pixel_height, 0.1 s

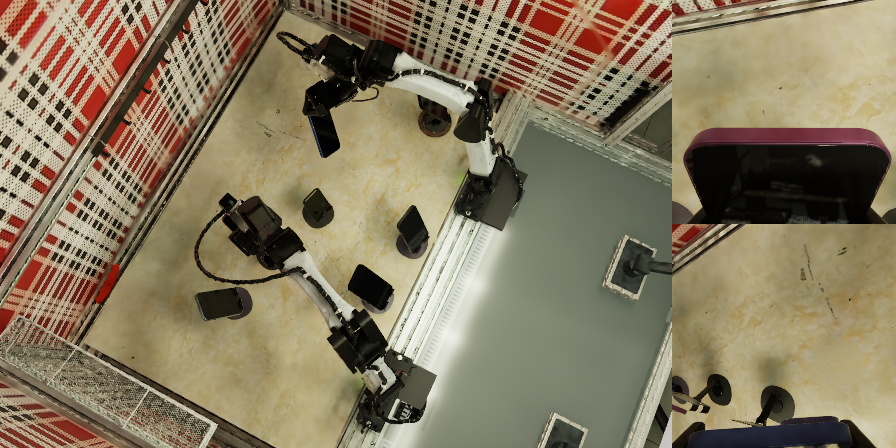R -44 1296 631, -54 84 -6, 65 46 61, 72. L -216 1376 356, -47 78 40, 64 0 77, 71. Camera 1563, 0 97 25, 100 0 0

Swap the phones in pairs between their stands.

R318105267500500500459 L265226205493501495459
